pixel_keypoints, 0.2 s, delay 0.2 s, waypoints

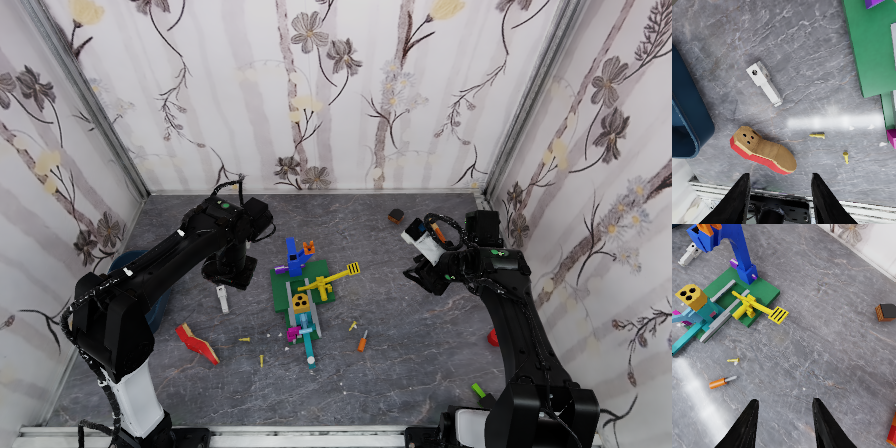R 173 96 810, -54 10 84, 64 -60 48, 36. L -245 138 846, -24 60 76, 95 29 7, 42. Camera 903, 0 -64 -77

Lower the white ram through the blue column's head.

R621564501570580499584552503 L380532528401584518371581515
